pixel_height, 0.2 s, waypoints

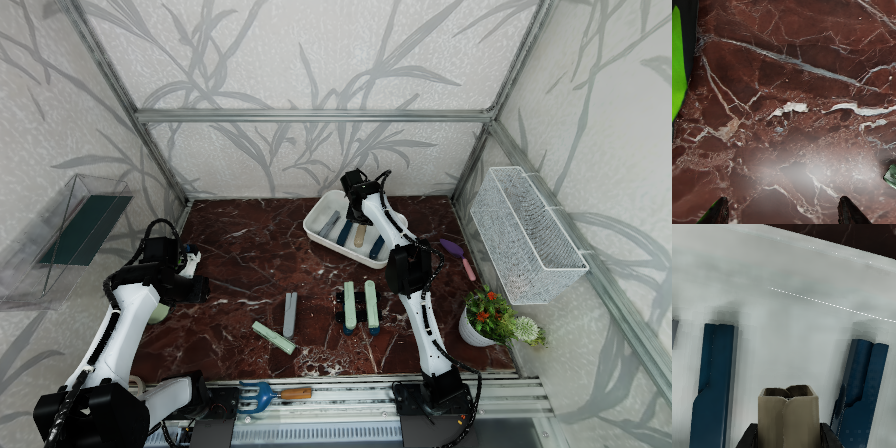R 109 780 652, 16 90 40, 96 -5 -27, 28. L -377 734 347, -1 94 33, 100 0 2, 57. Camera 891, 1 78 63, 100 -1 0

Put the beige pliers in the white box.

R370217095505501503472 L196293156500500500501
